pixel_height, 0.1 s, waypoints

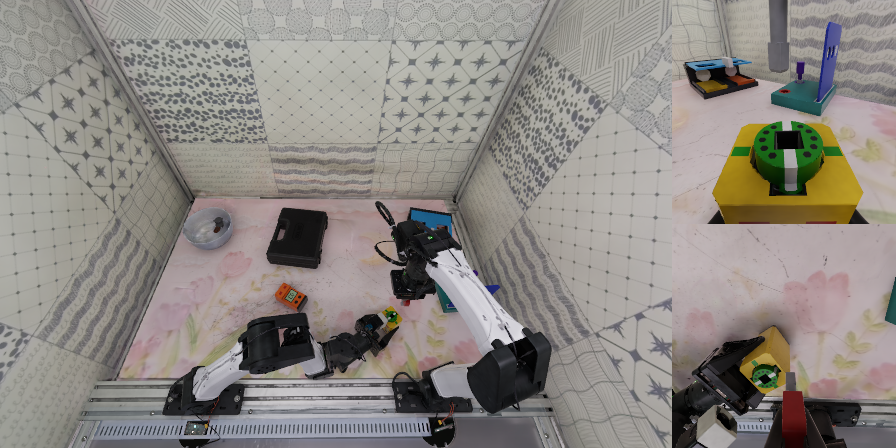R 193 703 318, -1 100 0, 100 1 2, 11. L 162 830 292, 82 6 57, 57 0 -82, 52. Camera 878, 0 78 63, 100 -1 0

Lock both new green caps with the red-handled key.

R402300178501461500489 L388322048500500501488
